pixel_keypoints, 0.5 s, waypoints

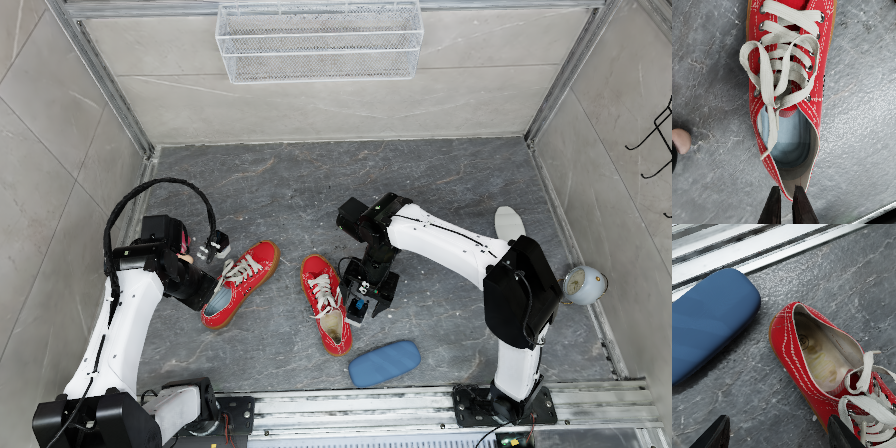R 51 169 823, -23 81 53, -92 -36 15, 59. L -270 140 824, 13 33 93, 86 44 -28, 10. Camera 900, -1 -53 -85

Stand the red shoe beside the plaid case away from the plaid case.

R536559505535632511503611506 L342583500376604501367596499
